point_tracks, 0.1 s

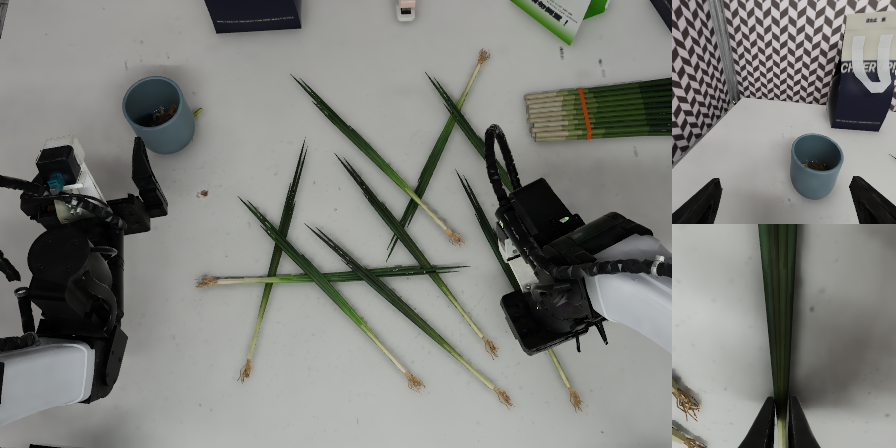R 239 121 864, 7 38 92, 93 -36 8, 6. L -269 -75 833, -14 -88 46, 99 -16 -1, 94. Camera 876, -6 -35 -93
0: (563.5, 297.6, 0.753)
1: (530.8, 331.9, 0.863)
2: (551.5, 323.5, 0.865)
10: (95.8, 252.3, 0.777)
11: (146.8, 148.6, 0.832)
12: (47.5, 165.1, 0.834)

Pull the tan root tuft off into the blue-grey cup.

0: (574.9, 289.6, 0.719)
1: (541.3, 327.8, 0.828)
2: (561.9, 319.8, 0.829)
10: (120.7, 274.8, 0.764)
11: (180.5, 184.9, 0.830)
12: (112.6, 182.7, 0.836)
